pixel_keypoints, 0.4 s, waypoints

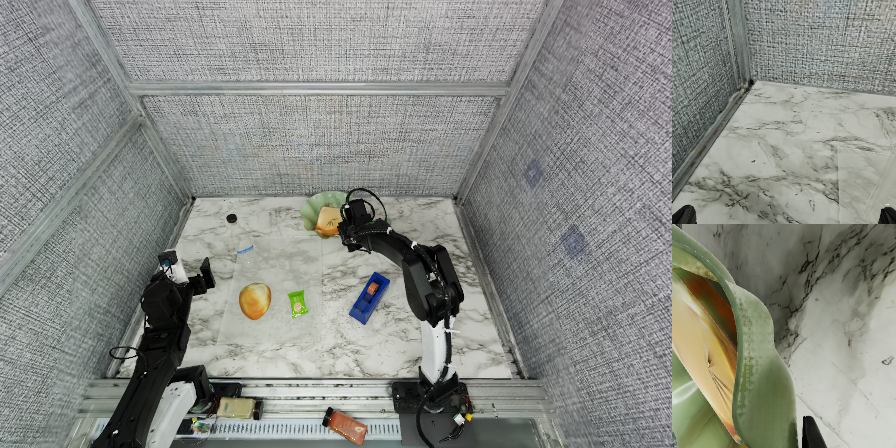R 31 39 999, -28 7 96, 35 94 3, 10. L -414 116 803, -20 -60 78, 98 -16 13, 93. Camera 885, 0 -64 -77

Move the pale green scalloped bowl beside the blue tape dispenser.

R526502492509508488513514489 L345612502377556503332568502
